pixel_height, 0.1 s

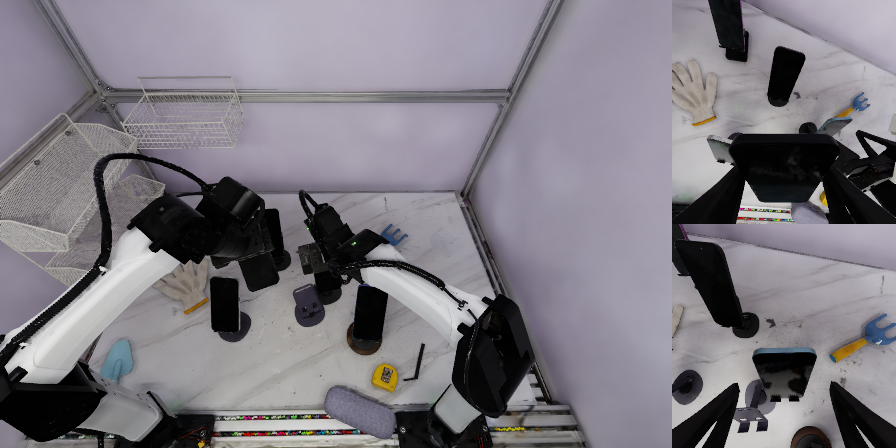R -23 617 414, -22 79 58, 95 3 31, 92. L -182 519 367, 5 85 52, 95 -20 25, 71. Camera 795, 1 77 64, 100 -1 0

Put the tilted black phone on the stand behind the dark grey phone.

R324253159503500502501 L250245276500500500487
